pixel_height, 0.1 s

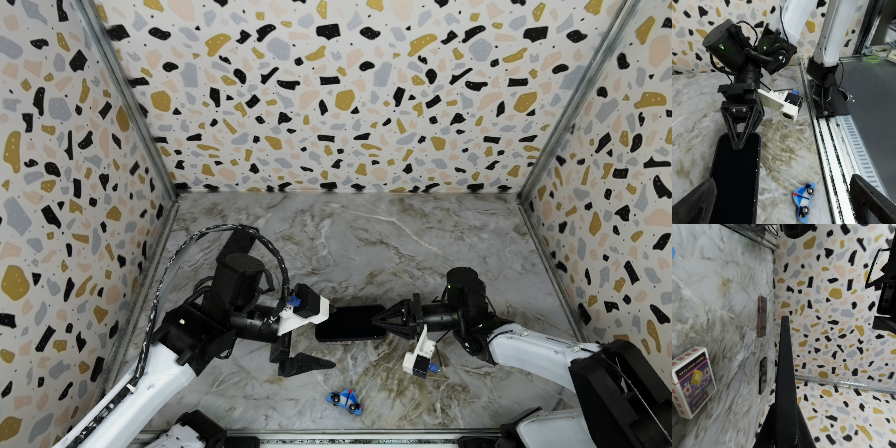R 99 719 353, -98 19 0, -19 -98 -1, 8. L -6 608 274, 92 39 0, -2 5 -100, 91. Camera 889, 1 76 65, 100 -1 0

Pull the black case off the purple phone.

R379323167498499499492 L327335281500500500501
